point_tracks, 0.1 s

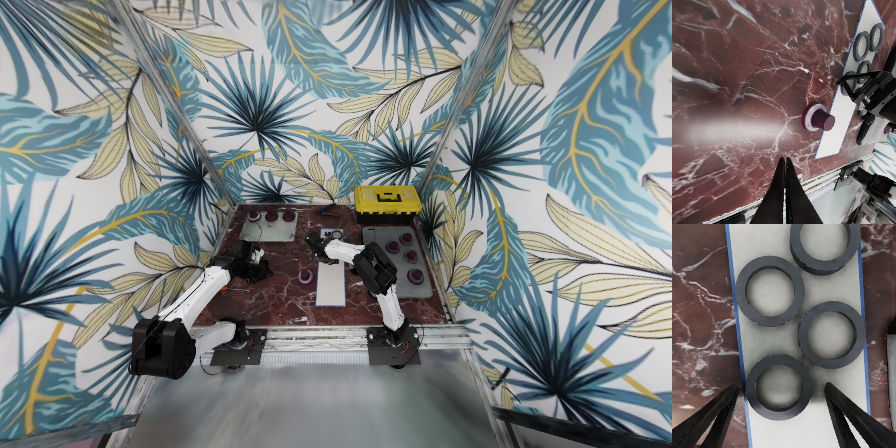R -49 171 969, 1 27 96, 100 9 -4, 88. L -282 218 821, 42 35 84, 85 -47 -24, 0. Camera 888, 2 -62 -79
0: (324.7, 254.5, 0.853)
1: (316.0, 256.3, 0.971)
2: (336.8, 258.2, 0.967)
10: (248.7, 270.1, 0.720)
11: (272.8, 273.2, 0.818)
12: (269.3, 275.1, 0.823)

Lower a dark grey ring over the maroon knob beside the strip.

0: (324.5, 254.6, 0.854)
1: (316.0, 256.3, 0.972)
2: (336.8, 258.1, 0.968)
10: (248.2, 271.5, 0.718)
11: (272.6, 274.7, 0.815)
12: (269.0, 276.5, 0.820)
